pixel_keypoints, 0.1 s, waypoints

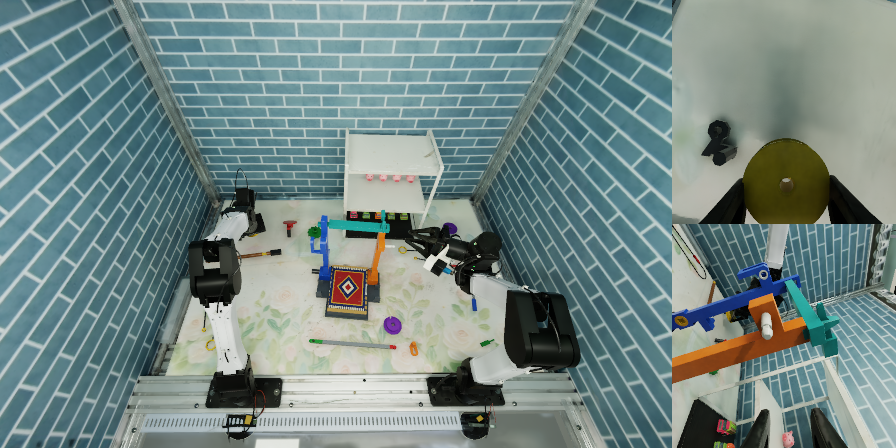R 213 37 781, -96 -27 12, 15 -79 -59, 30. L -321 20 1051, -18 18 97, 93 -29 23, 55. Camera 892, 0 -63 -78

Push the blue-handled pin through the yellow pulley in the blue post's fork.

R626566486582543505591519510 L413499500421506495412510505
